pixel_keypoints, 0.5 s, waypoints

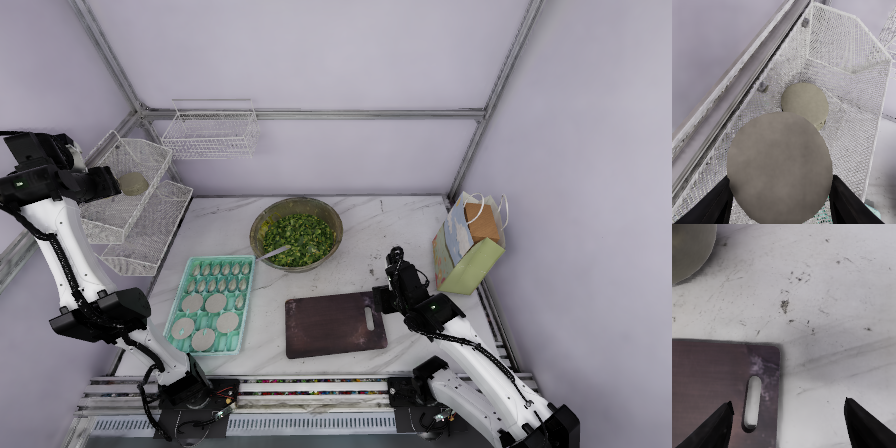R 153 191 796, -12 2 99, 98 -15 12, 79. L -583 -91 691, -33 -12 93, 90 -34 28, 63. Camera 876, 0 -64 -77

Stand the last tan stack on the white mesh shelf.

R569616500536605499571595501 L250454558292455550260470555
